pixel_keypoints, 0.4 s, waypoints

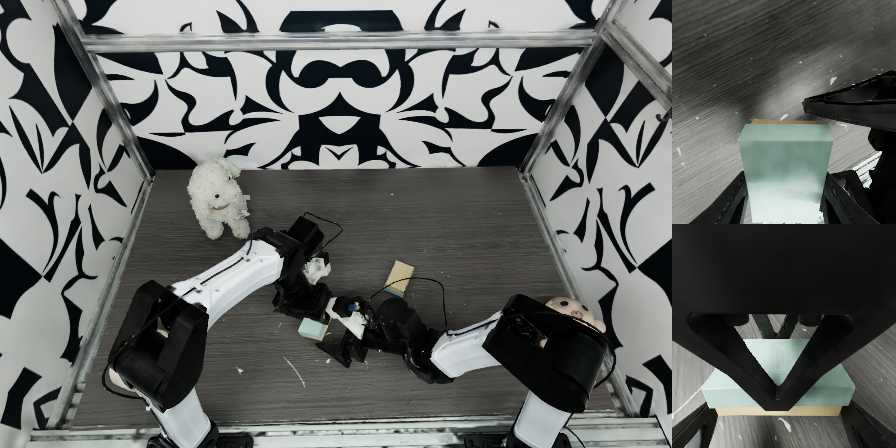R -13 220 854, -85 -4 52, 37 -74 56, 91. L -46 198 843, 30 68 67, 89 6 -46, 50. Camera 876, 1 -60 -80

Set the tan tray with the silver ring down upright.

R544666500484684504502620499 L458590500492643502466634498
